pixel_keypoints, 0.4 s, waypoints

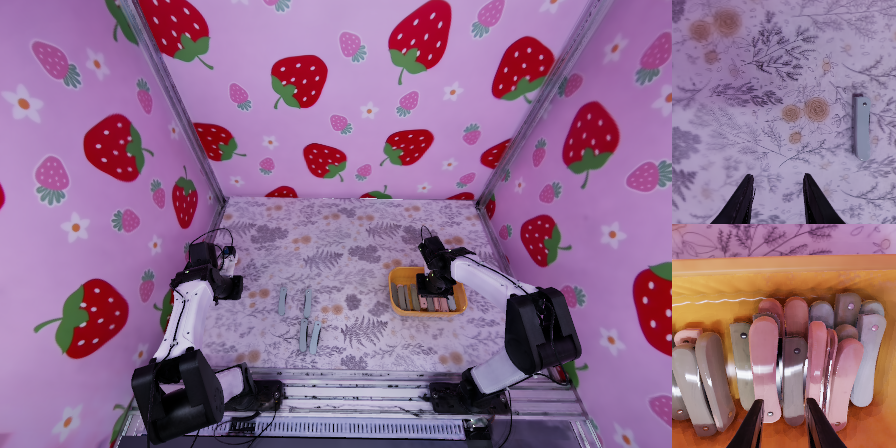R 302 222 887, 9 50 86, 99 0 -10, 29. L -310 200 829, 2 31 95, 100 1 -2, 34. Camera 895, 0 -63 -78

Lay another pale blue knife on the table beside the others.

R618582490601599491614600493 L382592500408598500390598500
